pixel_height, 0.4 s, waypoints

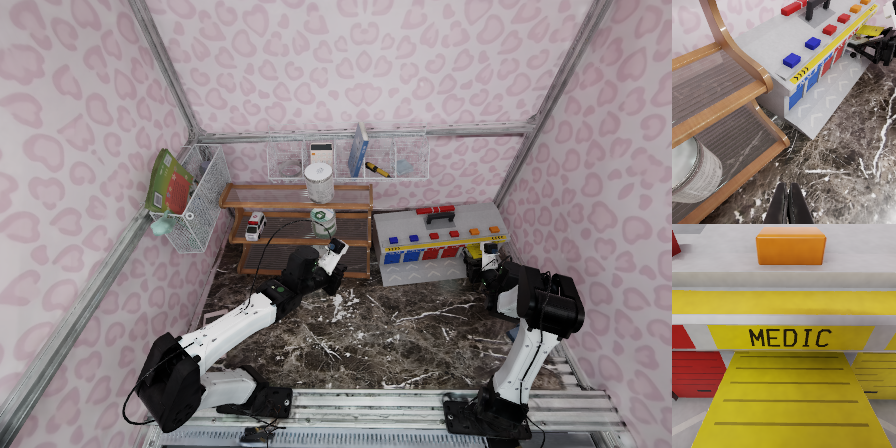R 449 844 576, -9 28 95, 99 -1 10, 44. L -15 692 451, 64 49 60, 69 -1 -72, 0. Camera 898, -4 74 67, 100 5 0

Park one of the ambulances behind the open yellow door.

R474261052499499500517 L346265211501497500500
